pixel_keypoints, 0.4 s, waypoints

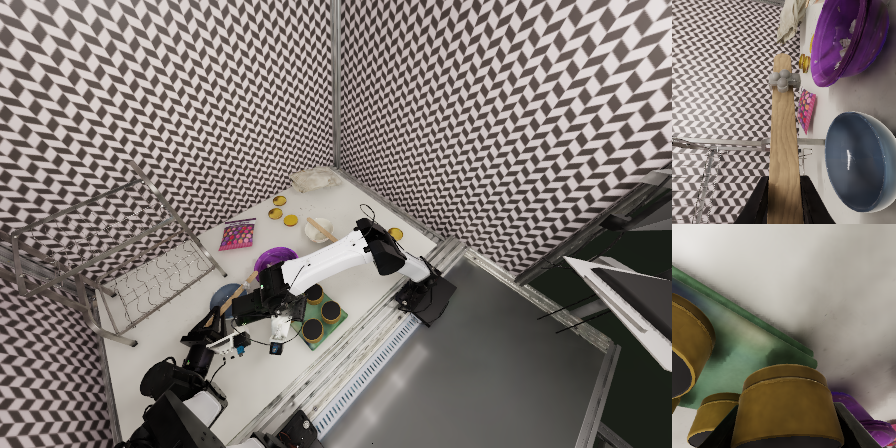R -144 259 675, -8 47 88, -99 -12 -2, 62. L -324 245 614, 2 -70 71, 17 70 69, 19. Camera 765, 0 -64 -77

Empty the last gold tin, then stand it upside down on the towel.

R450622540464629536451627539 L363707500385635489381630511
